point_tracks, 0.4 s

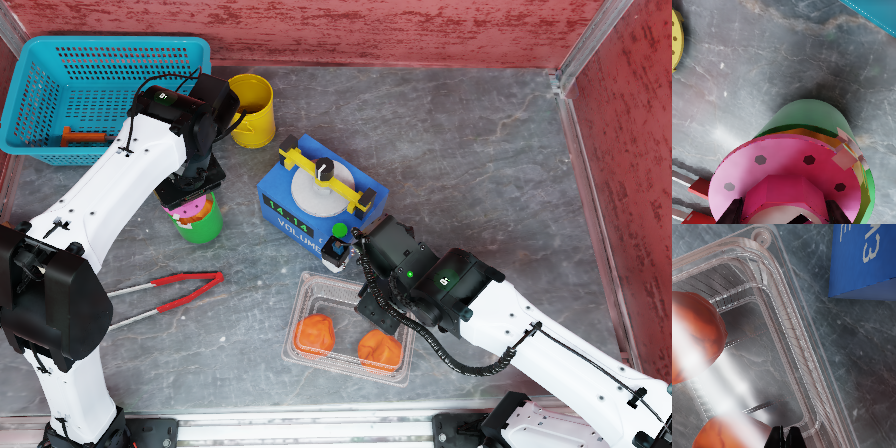R 52 112 752, -31 20 93, 54 -77 34, 0. L -250 -50 797, -32 28 90, 79 -45 42, 36. Camera 851, 6 -39 -92
0: (403.2, 291.2, 0.640)
1: (366.0, 301.9, 0.748)
2: (372.7, 291.3, 0.755)
10: (187.1, 164.7, 0.688)
11: (199.0, 186.3, 0.808)
12: (167.7, 200.8, 0.785)

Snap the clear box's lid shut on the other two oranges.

0: (408.7, 285.0, 0.614)
1: (366.9, 296.7, 0.721)
2: (373.8, 285.9, 0.729)
10: (187.0, 164.6, 0.688)
11: (198.3, 186.6, 0.808)
12: (168.5, 200.4, 0.785)
